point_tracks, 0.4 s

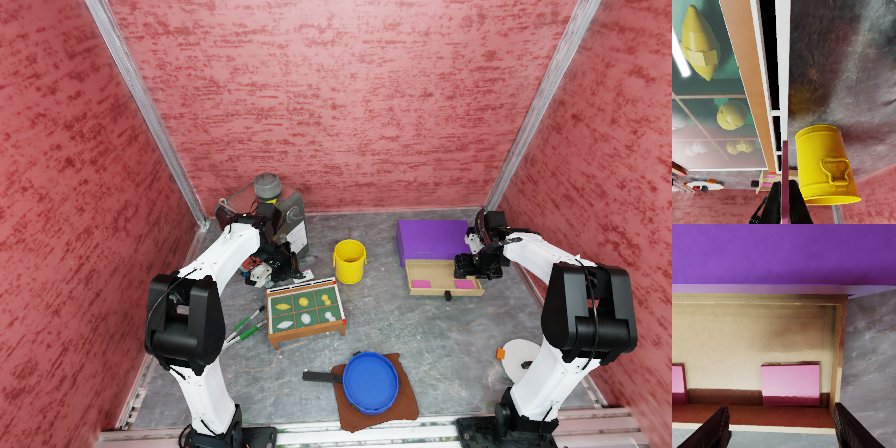R 397 150 860, 0 48 88, 100 -2 1, 65. L -104 142 798, 45 55 70, -20 -70 68, 3. Camera 803, -2 -70 -71
0: (486.7, 259.1, 0.755)
1: (454.2, 274.4, 0.859)
2: (482.5, 273.8, 0.860)
10: (272.6, 254.2, 0.714)
11: (298.1, 271.5, 0.806)
12: (299.0, 278.4, 0.790)

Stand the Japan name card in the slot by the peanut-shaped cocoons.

0: (486.3, 259.0, 0.757)
1: (454.6, 274.3, 0.863)
2: (482.9, 273.6, 0.862)
10: (272.5, 254.9, 0.714)
11: (297.9, 273.2, 0.804)
12: (298.7, 279.1, 0.790)
